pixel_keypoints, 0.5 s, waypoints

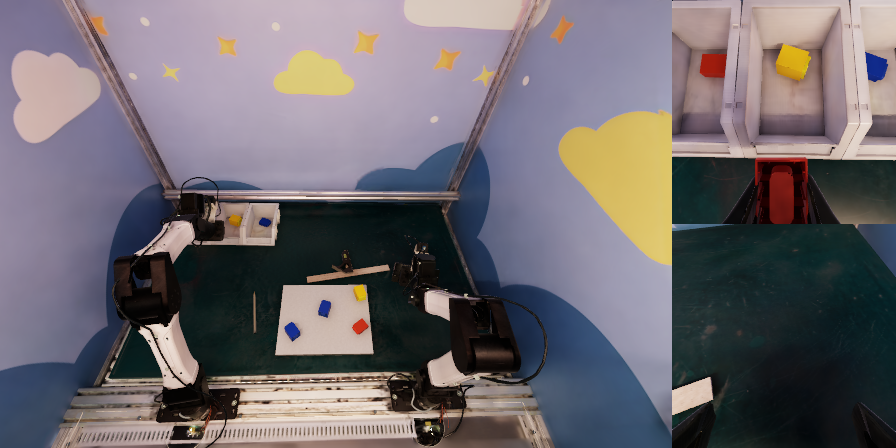R 267 160 983, 11 -16 98, 98 17 -8, 97. L -423 30 999, -5 10 99, 100 1 5, 31. Camera 891, 3 -67 -74

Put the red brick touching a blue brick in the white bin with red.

L340477546363481540352481542
